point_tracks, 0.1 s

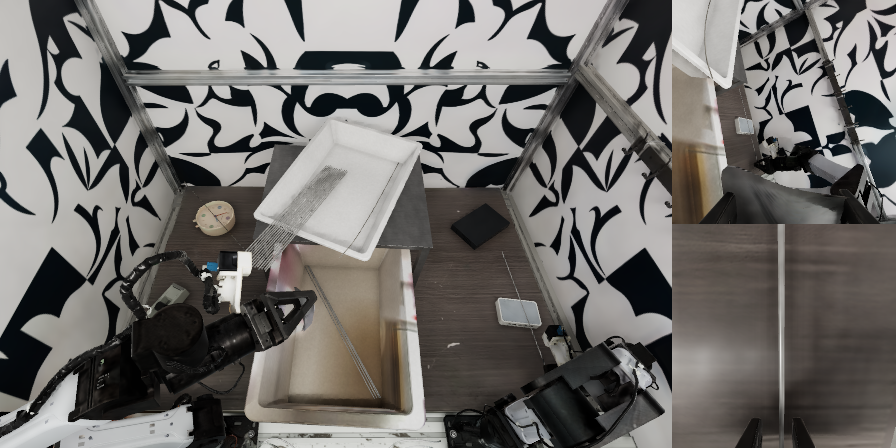R 505 372 829, -2 45 89, 100 -2 3, 20. L -54 118 532, 80 -33 50, 39 -33 -86, 61. Camera 903, 1 -61 -79
0: (583.4, 378.9, 0.722)
1: (542.4, 382.3, 0.829)
2: (559.0, 381.8, 0.830)
10: (224.0, 342.3, 0.473)
11: (309.1, 298.5, 0.497)
12: (292.6, 306.0, 0.567)

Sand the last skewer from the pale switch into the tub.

0: (584.0, 378.9, 0.723)
1: (543.1, 382.9, 0.828)
2: (560.0, 382.3, 0.829)
10: (224.1, 342.3, 0.473)
11: (308.6, 298.7, 0.499)
12: (293.1, 305.8, 0.565)
